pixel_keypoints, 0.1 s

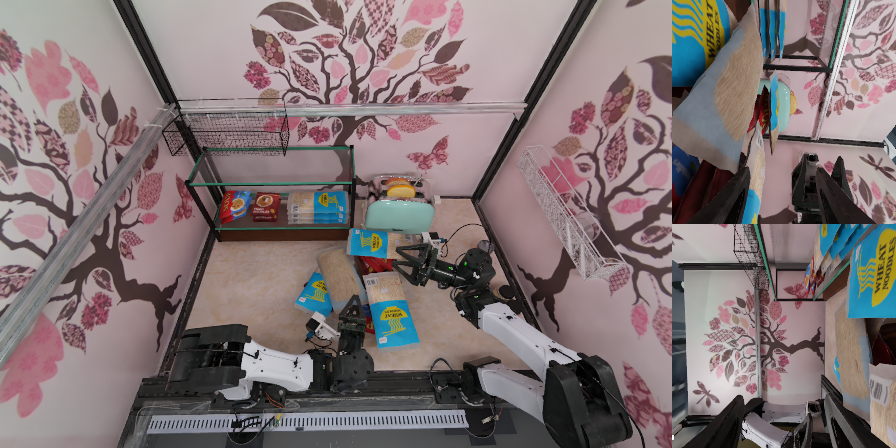R 170 92 732, -92 -29 25, 1 64 77, 67. L 51 218 725, 17 -72 67, -4 -68 -73, 54. Camera 883, -1 -64 -77

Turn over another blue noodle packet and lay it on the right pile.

R607573500565538504560562496 L514696505517618511517634502
